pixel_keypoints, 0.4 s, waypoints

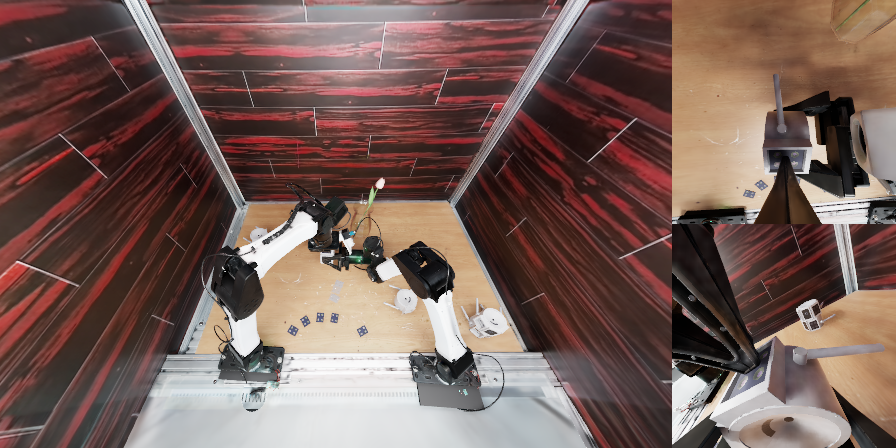R -36 124 790, -100 -3 6, 6 -38 92, 72. L -36 92 744, 5 46 89, 100 2 -6, 0. Camera 795, -1 -63 -78

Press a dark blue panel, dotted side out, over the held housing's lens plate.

R521548499489552523491541475 L486522539493542529488542530
